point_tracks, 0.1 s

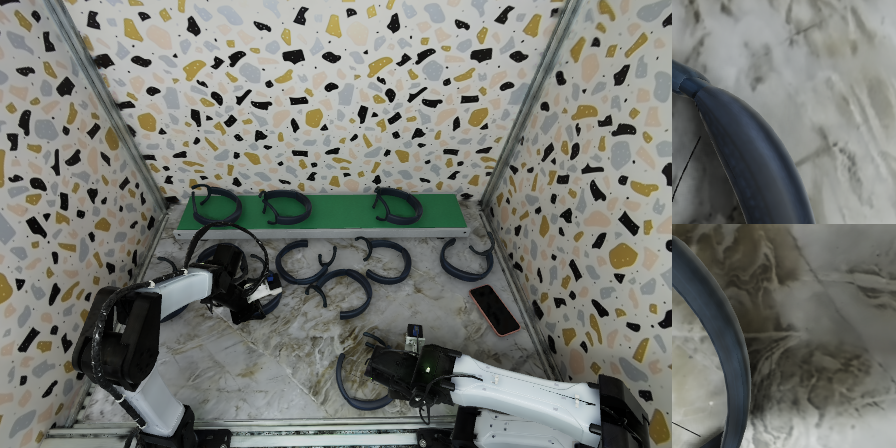R 165 355 763, 8 40 91, 99 7 -12, 54. L -208 240 927, 42 52 74, 39 63 -67, 20. Camera 876, 0 -68 -74
0: (417.0, 383.8, 0.654)
1: (393.1, 380.4, 0.768)
2: (426.6, 384.4, 0.759)
10: (231.1, 296.0, 0.838)
11: (261.5, 318.1, 0.914)
12: (257.9, 306.2, 0.940)

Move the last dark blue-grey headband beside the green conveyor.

0: (408.7, 381.2, 0.695)
1: (382.5, 377.9, 0.807)
2: (413.8, 381.1, 0.805)
10: (231.8, 296.7, 0.840)
11: (262.9, 321.2, 0.911)
12: (257.6, 303.3, 0.950)
